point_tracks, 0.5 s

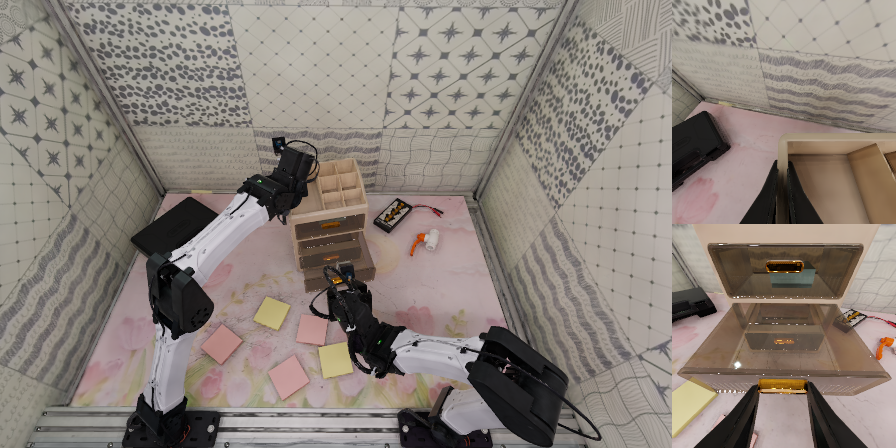R 15 150 829, -21 -49 85, 98 -17 14, 49. L -137 -118 872, -20 -32 93, 98 -16 15, 9. Camera 872, 1 -64 -77
0: (354.0, 318.1, 0.727)
1: (328.8, 286.0, 0.824)
2: (355.2, 280.8, 0.834)
10: (287.0, 189.7, 0.760)
11: (289.9, 178.9, 0.874)
12: (278.8, 180.5, 0.870)

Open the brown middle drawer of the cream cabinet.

0: (354.1, 319.2, 0.726)
1: (321.6, 288.3, 0.821)
2: (363.1, 280.5, 0.836)
10: (287.7, 189.8, 0.759)
11: (289.6, 179.1, 0.872)
12: (280.7, 180.3, 0.869)
